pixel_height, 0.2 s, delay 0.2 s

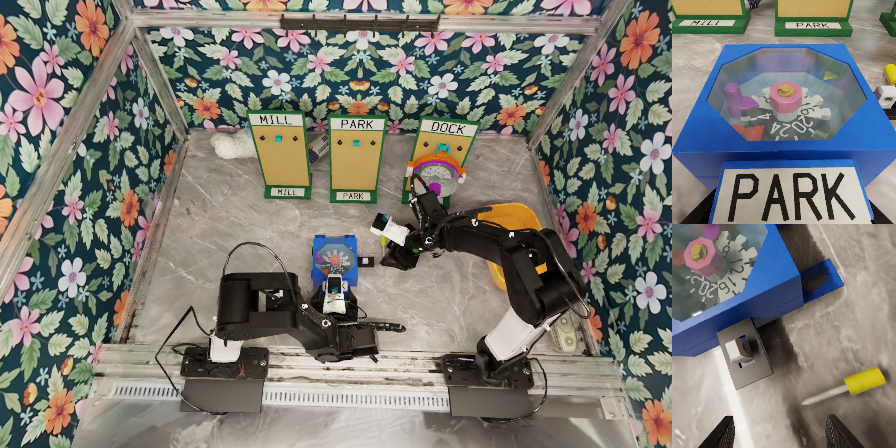R 133 935 461, -56 82 11, 39 15 91, 55. L -6 955 370, 1 36 93, 100 1 -2, 66. Camera 990, 0 86 51, 100 0 0

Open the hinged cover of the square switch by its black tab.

R386257067517464519501 L335290035500500500459
